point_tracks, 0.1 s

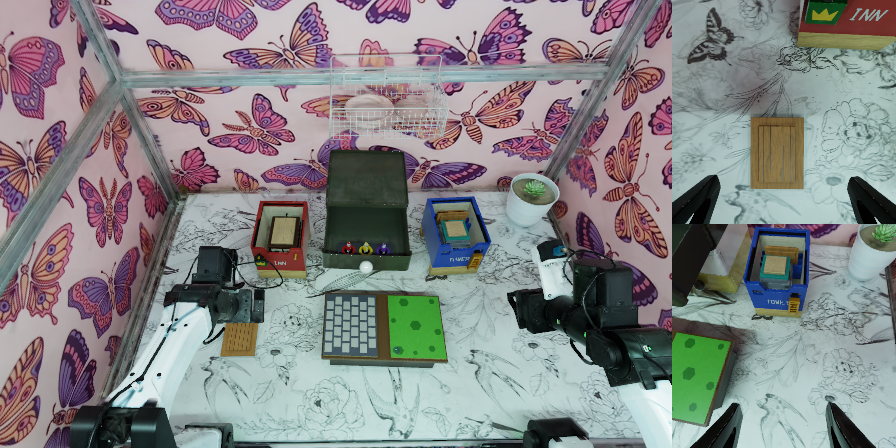R 356 133 728, -9 -10 99, 99 -12 8, 60. L -222 184 866, 0 25 97, 100 -1 1, 92. Camera 906, -1 -64 -77
0: (572.9, 317.7, 0.609)
1: (507.6, 299.0, 0.725)
2: (548.7, 293.0, 0.731)
10: (220.2, 305.1, 0.750)
11: (260.9, 307.2, 0.867)
12: (210.1, 308.0, 0.866)

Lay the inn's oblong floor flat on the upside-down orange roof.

0: (572.9, 317.7, 0.609)
1: (507.6, 299.0, 0.725)
2: (548.6, 293.1, 0.731)
10: (218.4, 320.8, 0.763)
11: (259.2, 318.2, 0.881)
12: (208.9, 318.6, 0.881)
